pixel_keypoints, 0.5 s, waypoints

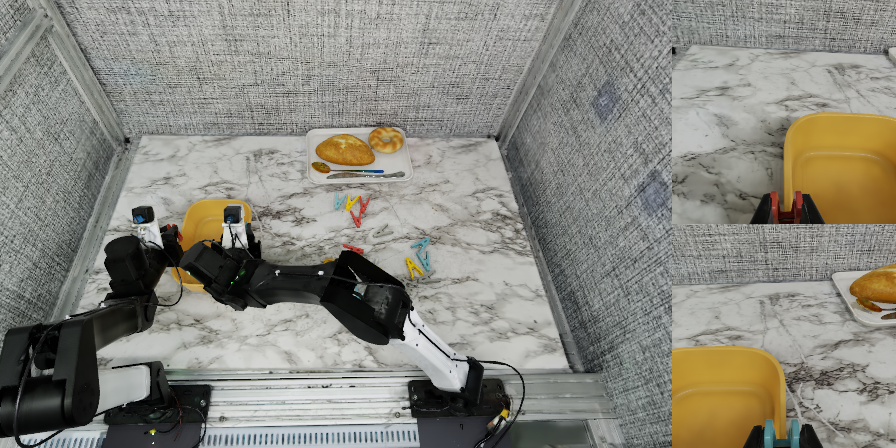R -210 11 917, -1 -63 78, 100 3 4, 15. L -376 15 913, 3 -61 80, 100 -3 -5, 15. Camera 886, 2 -56 -83

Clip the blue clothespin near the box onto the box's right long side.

R400568518406514518414514516 L317567512342516516334517515
